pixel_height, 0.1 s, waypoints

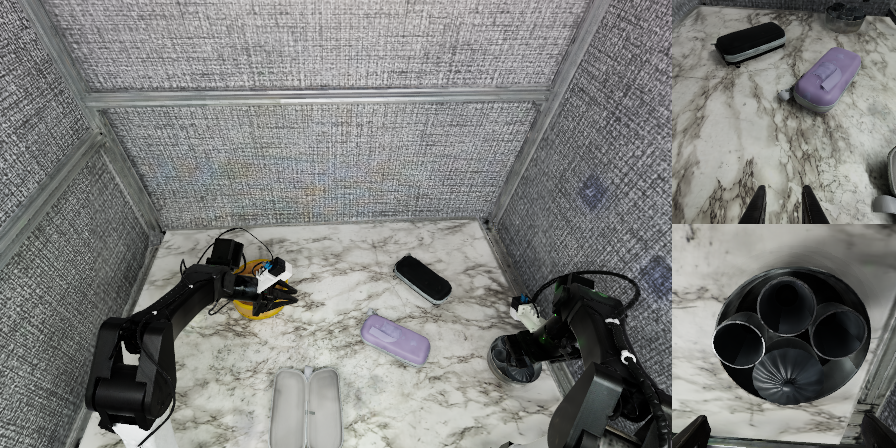R 446 764 311, -2 100 3, 99 2 16, 92. L -104 722 447, 89 45 12, 14 -2 -99, 21. Camera 864, 0 72 69, 100 -1 0

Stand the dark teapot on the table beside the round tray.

R532361099496501499501 L292296143500500500501
